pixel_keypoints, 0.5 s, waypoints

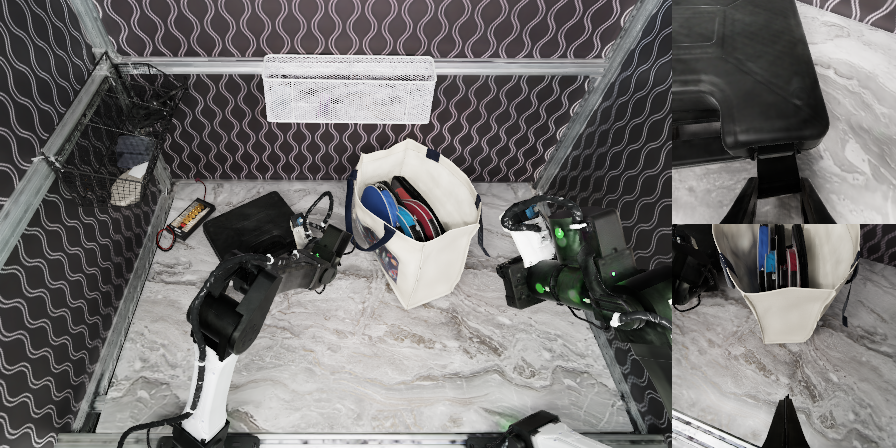R 279 78 650, -23 -1 97, 94 -26 22, 0. L -85 71 1025, -32 -17 93, 90 -35 25, 32. Camera 888, 1 -62 -78

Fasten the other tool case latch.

R723585500661573499673566501 L464516488473535487458545490
